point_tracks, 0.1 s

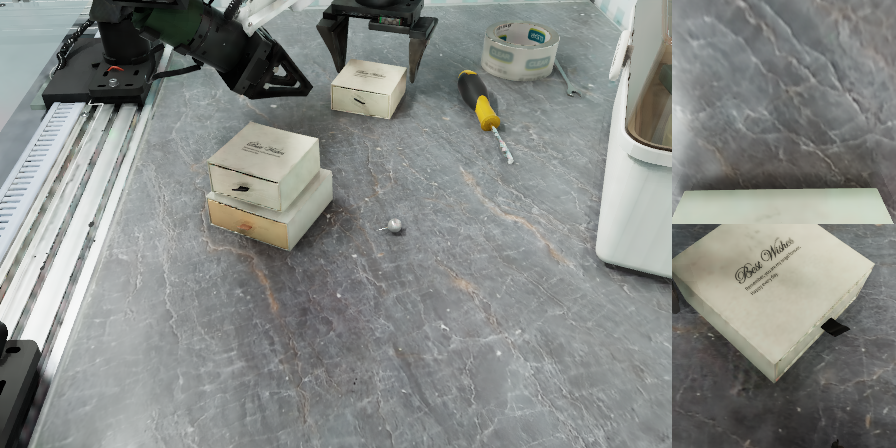R -52 -171 730, 72 27 64, 42 57 -71, 28. L 53 -206 795, 2 77 64, 94 21 -27, 91. Camera 388, -1 -77 -64
0: (207.8, 35.0, 0.653)
1: (286.0, 73.9, 0.747)
2: (300.6, 89.7, 0.713)
10: (379.0, -28.3, 0.718)
11: (417.5, 72.5, 0.780)
12: (336.5, 60.9, 0.810)

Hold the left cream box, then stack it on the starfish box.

0: (207.8, 35.0, 0.653)
1: (285.8, 73.7, 0.747)
2: (300.8, 89.9, 0.712)
10: (380.4, -19.2, 0.726)
11: (414.1, 80.3, 0.790)
12: (337.4, 67.1, 0.817)
